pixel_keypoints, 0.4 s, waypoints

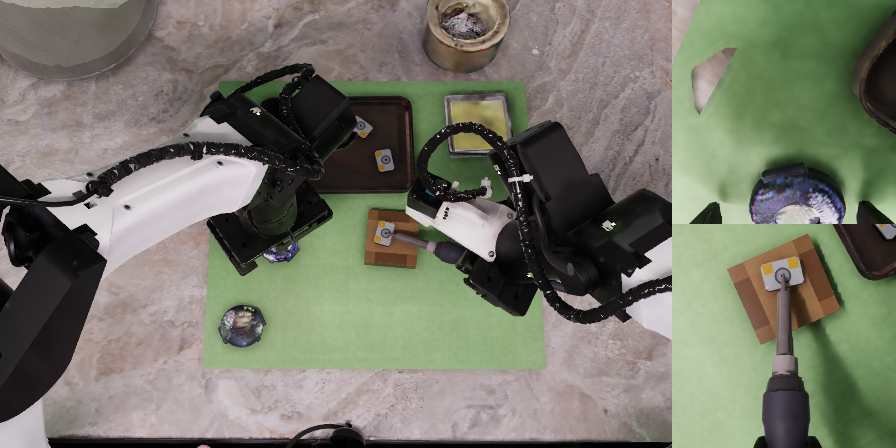R 135 34 815, -35 11 93, 47 -84 27, 18. L -67 17 879, -1 33 95, 82 -54 19, 67. Camera 859, -1 -32 -95

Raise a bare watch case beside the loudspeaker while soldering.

R704540502631566505639541499 L433463505477488505406556505
